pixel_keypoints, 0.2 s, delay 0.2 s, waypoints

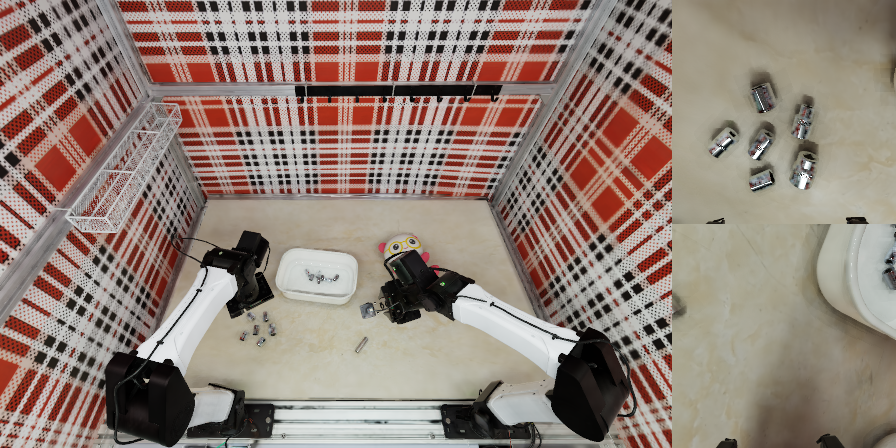R 132 214 824, -37 35 86, -26 -93 26, 35. L -217 206 803, -9 52 85, 86 -39 33, 49. Camera 886, 0 -64 -77

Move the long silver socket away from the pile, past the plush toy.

R548629498543664488531643492 L403608498426622498398644494
